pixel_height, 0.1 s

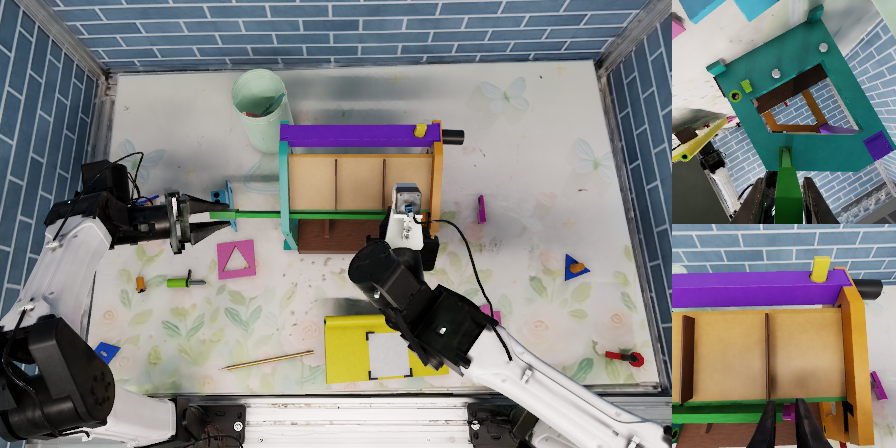R 82 652 189, 1 50 87, 100 0 -2, 14. L -216 714 208, 89 40 23, 0 -49 87, 27. Camera 868, -2 97 26, 100 2 0

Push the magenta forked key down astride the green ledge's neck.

R396215216500500500499 L221215157501500501499
